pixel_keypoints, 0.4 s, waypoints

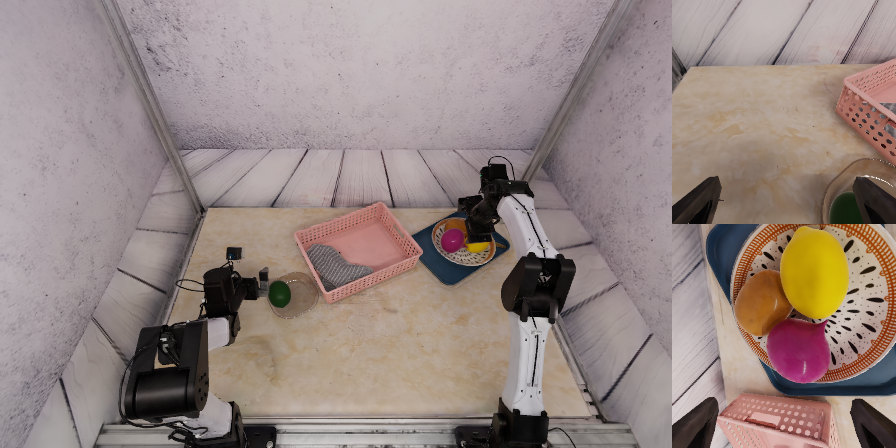R 395 7 1015, -8 34 94, 12 94 -33, 95. L -249 132 945, 10 -42 90, 99 4 -9, 95. Camera 907, 0 -67 -74

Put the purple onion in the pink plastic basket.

R646489522621485521632541512 L397608500
